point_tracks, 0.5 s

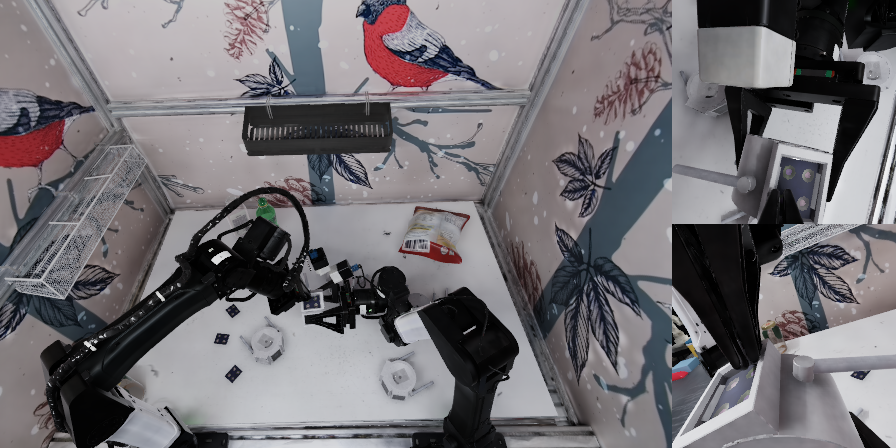R -50 192 771, -99 8 -8, -11 -47 88, 78. L -67 156 727, 55 41 72, 33 69 -64, 4. Camera 895, -3 -65 -76
0: (365.7, 301.8, 0.780)
1: (315.7, 322.5, 0.728)
2: (313.4, 293.4, 0.814)
10: (266.3, 279.8, 0.640)
11: (306.7, 300.4, 0.719)
12: (303.7, 291.2, 0.735)

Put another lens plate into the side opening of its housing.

0: (389.3, 308.5, 0.768)
1: (335.0, 318.0, 0.751)
2: (340.5, 291.6, 0.823)
10: (265.5, 302.8, 0.624)
11: (302.9, 330.8, 0.698)
12: (295.3, 308.4, 0.733)
